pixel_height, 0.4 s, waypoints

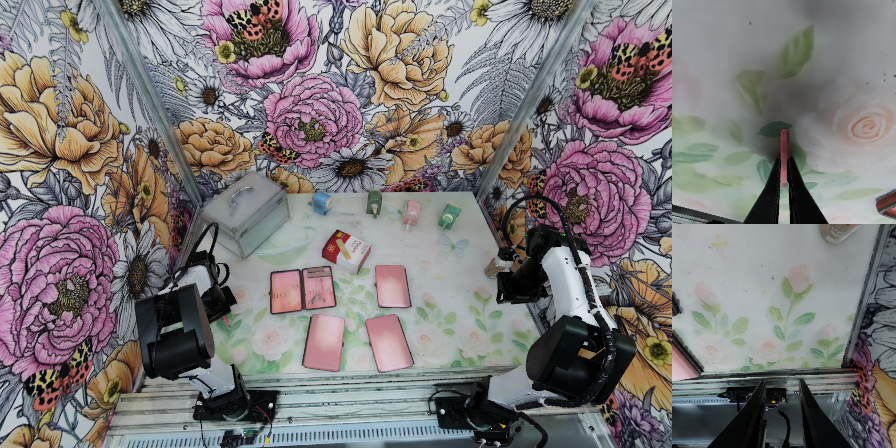R 470 731 359, 0 100 -1, 100 0 -2, 33. L -321 872 369, -1 100 1, 81 0 59, 8. Camera 885, 2 76 64, 100 -2 0

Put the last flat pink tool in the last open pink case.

R506300154500500500499 L224316009500500500494
